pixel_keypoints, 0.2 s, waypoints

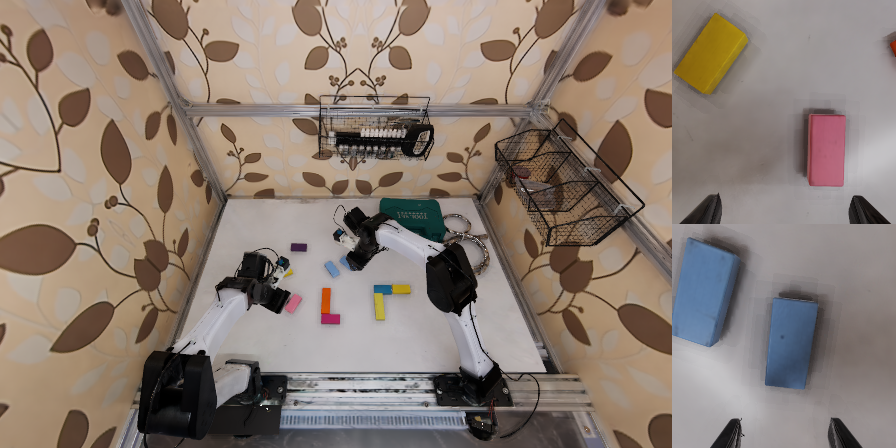R 75 135 967, -16 54 83, 62 -60 51, 47. L -185 225 870, 21 30 93, 87 37 -32, 73. Camera 889, -1 -63 -77

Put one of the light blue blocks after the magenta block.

R526533511512566511526545513 L424602500453615502431598498
